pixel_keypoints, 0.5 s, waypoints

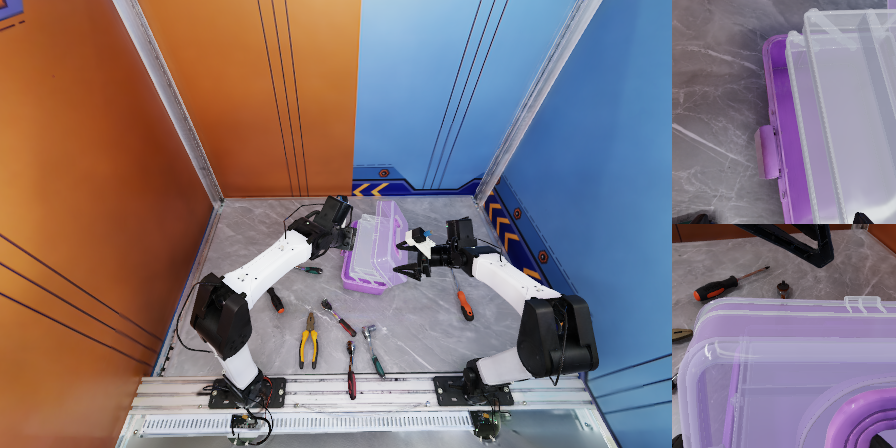R 187 101 820, -91 9 41, 21 -74 63, 79. L 18 36 850, 28 4 96, 94 18 -28, 64. Camera 873, -1 -65 -76

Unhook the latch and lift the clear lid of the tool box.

R612562525569577504570539498 L495518509517520515488514507
